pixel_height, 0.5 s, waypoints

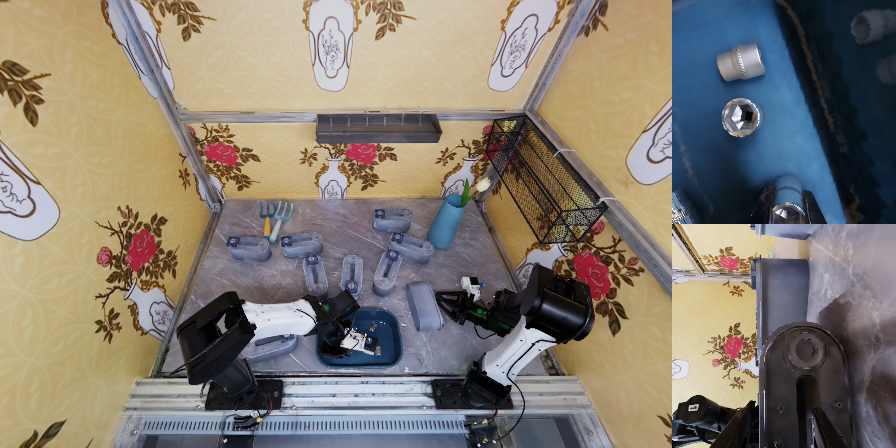R 317 831 390, -84 14 53, 14 99 -3, 38. L 24 862 246, 39 91 -15, -32 -2 -95, 18. Camera 886, -1 76 64, 100 1 0

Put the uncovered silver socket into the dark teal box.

R440298055500500500502 L350350027500503496482
